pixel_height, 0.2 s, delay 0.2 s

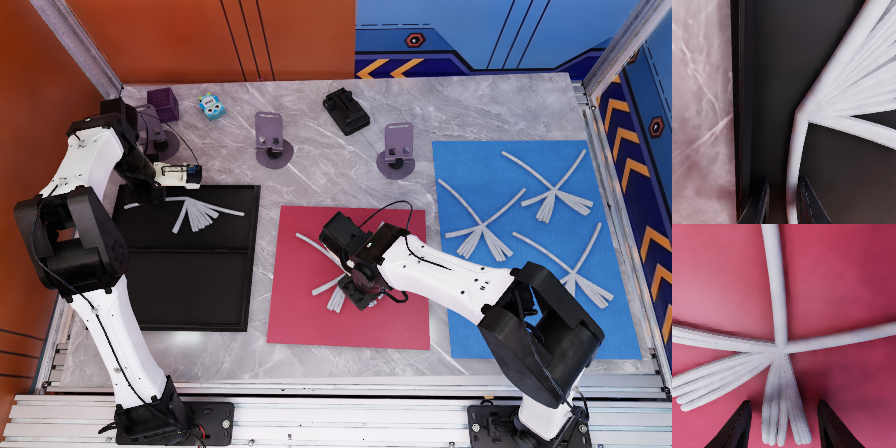R 37 842 227, -6 100 7, 75 0 66, 47. L -403 847 436, 0 100 3, 12 3 -99, 21. Camera 863, -2 92 40, 100 2 0

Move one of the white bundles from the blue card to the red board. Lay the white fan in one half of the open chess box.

R363281050506500507501 L154190044504500501501
